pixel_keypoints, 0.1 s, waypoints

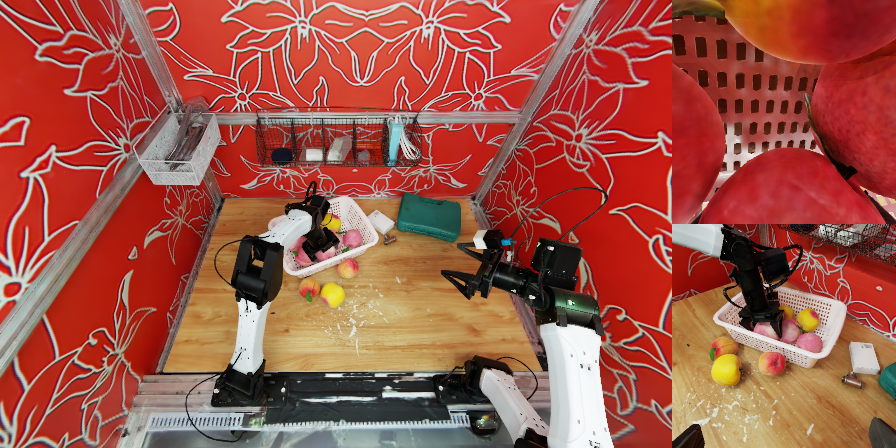R 280 85 639, -74 -26 62, 62 -60 51, 88. L -35 104 969, 26 56 79, 80 -58 15, 71. Camera 869, 0 -65 -76

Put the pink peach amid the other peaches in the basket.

R676583501609576503627533497 L480517499496537496485550503
